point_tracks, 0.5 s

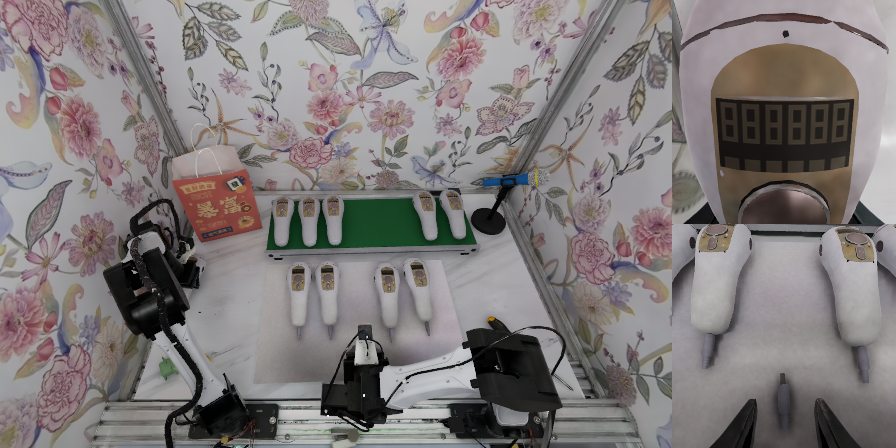R 68 318 814, 0 -23 97, 100 -4 -1, 42. L -446 181 966, 2 57 82, 100 4 -5, 59. Camera 875, -1 -64 -76
0: (367.9, 384.5, 0.697)
1: (350.8, 351.0, 0.814)
2: (375.6, 350.1, 0.813)
10: (168.3, 266.3, 0.868)
11: (199.4, 285.4, 0.964)
12: (173.5, 284.2, 0.968)

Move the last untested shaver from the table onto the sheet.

0: (367.9, 384.5, 0.697)
1: (350.9, 350.9, 0.814)
2: (375.6, 350.0, 0.813)
10: (163.2, 259.5, 0.842)
11: (191.3, 280.1, 0.939)
12: (173.1, 279.3, 0.942)
